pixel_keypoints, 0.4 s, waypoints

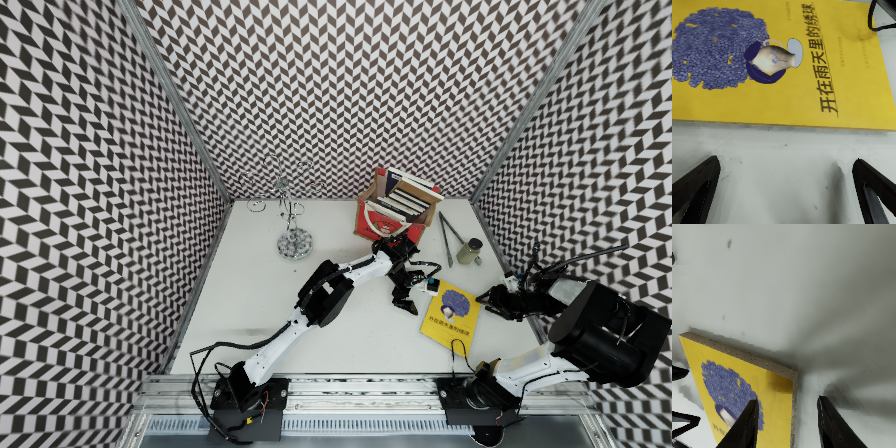R 487 261 768, -37 33 87, 76 65 8, 39. L 278 256 787, 63 74 22, -52 62 -59, 92. Camera 796, -1 -63 -78

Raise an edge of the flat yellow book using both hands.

R686618501639611498654631498 L565574498580633497592587495
